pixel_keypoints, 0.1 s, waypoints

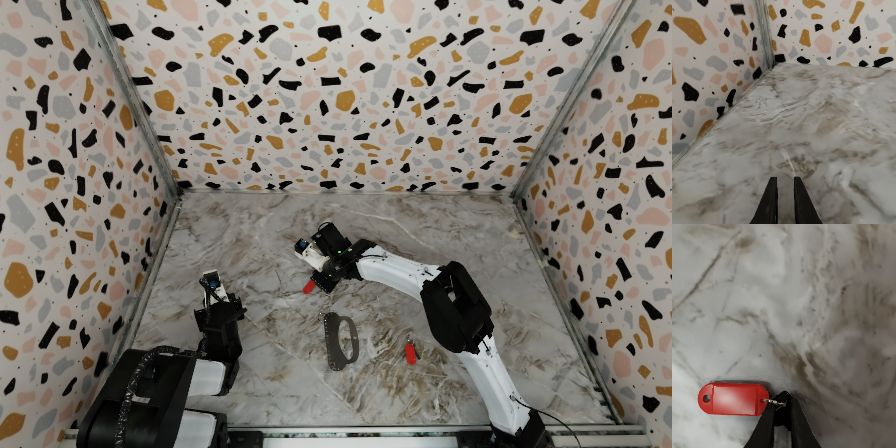R -45 147 994, -39 31 87, 56 -67 49, 12. L -295 161 871, -40 -53 75, 92 -22 33, 12. Camera 875, 2 -64 -77

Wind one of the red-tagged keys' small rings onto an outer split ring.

R500566502481582503485573499 L388654500384597499375600501
